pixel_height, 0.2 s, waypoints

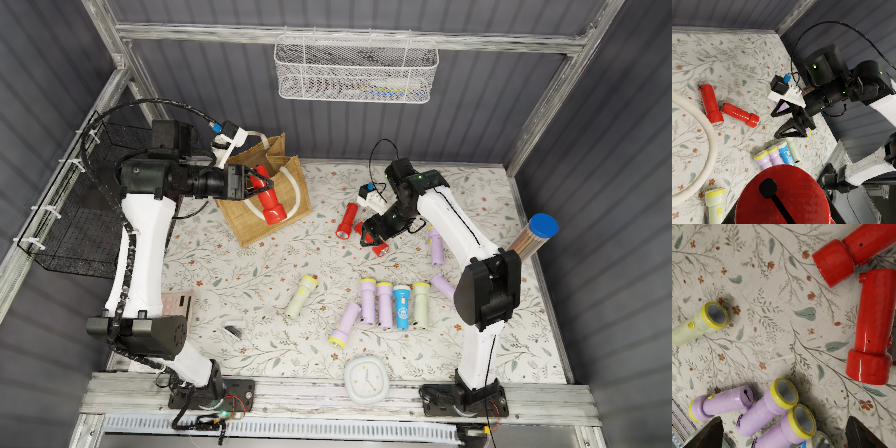R 102 811 460, -45 90 -3, 71 37 60, 72. L -148 582 455, 83 47 30, 56 -66 -50, 36. Camera 968, 0 85 53, 100 0 0

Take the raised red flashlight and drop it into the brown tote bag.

R380240132498501478501 L256172384513492511464
